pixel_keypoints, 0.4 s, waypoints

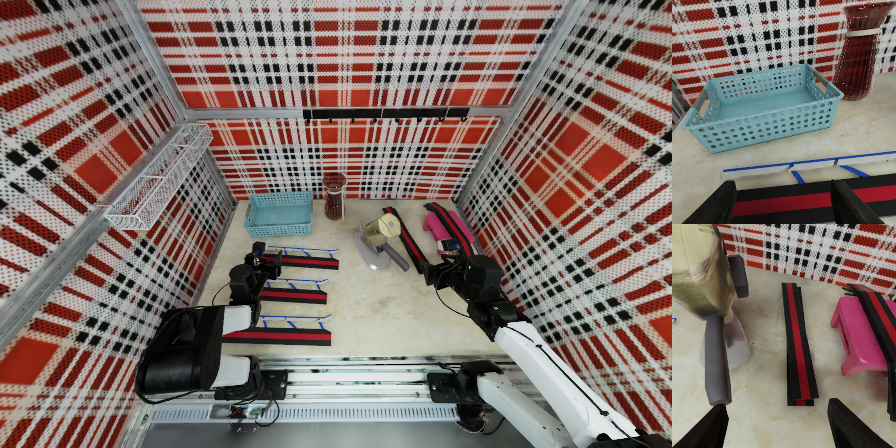R 313 120 707, -21 -34 92, 96 -25 12, 71. L -236 102 787, 12 -61 78, 99 17 -2, 66. Camera 798, 0 -64 -77

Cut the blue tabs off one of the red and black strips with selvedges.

R605581531566572515584555536 L424571514455551506439535523
